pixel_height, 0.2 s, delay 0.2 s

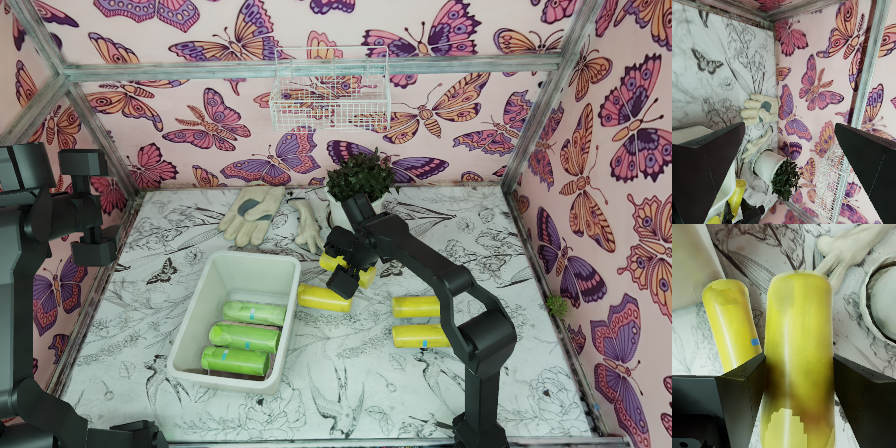R 17 793 515, -31 91 27, 49 -9 87, 46. L -400 508 472, 0 62 78, 2 -78 62, 86. Camera 883, -1 77 63, 100 1 0

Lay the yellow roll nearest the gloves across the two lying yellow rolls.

R396276116496558500495 L114201375500500500500
